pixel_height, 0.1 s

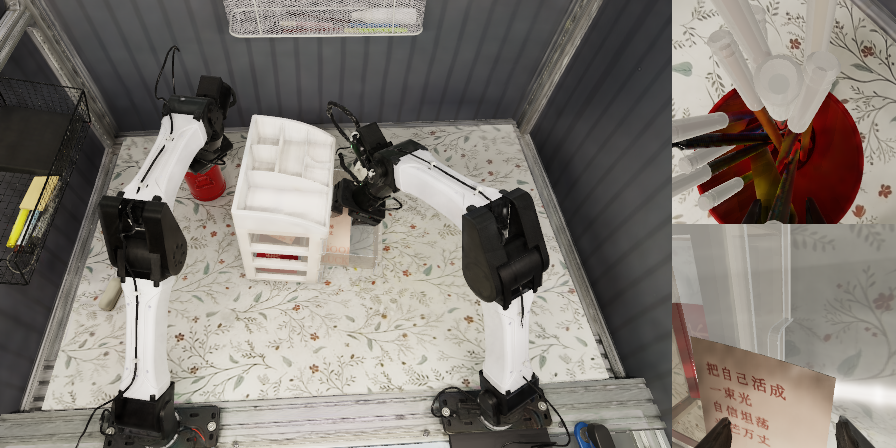R 19 757 489, -46 89 6, 89 46 -5, 55. L -303 723 617, -35 88 32, 68 0 73, 25. Camera 851, 0 85 53, 100 0 0

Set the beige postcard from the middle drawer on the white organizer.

R340213104501500504501 L202163124500500500499
